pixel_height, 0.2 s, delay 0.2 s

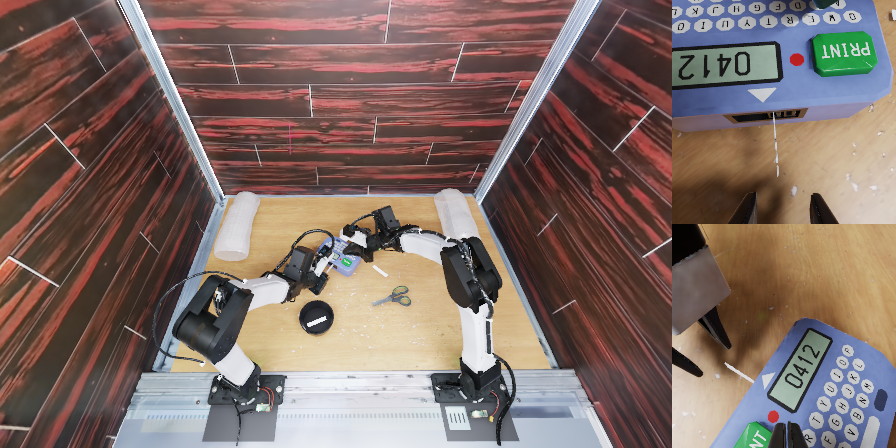R 34 790 523, -82 57 6, 6 -3 100, 0. L -48 837 455, 44 75 50, 77 -2 -64, 27. Camera 876, 0 77 63, 100 1 0

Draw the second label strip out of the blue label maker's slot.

R344248066495493508500 L325273034503498501501
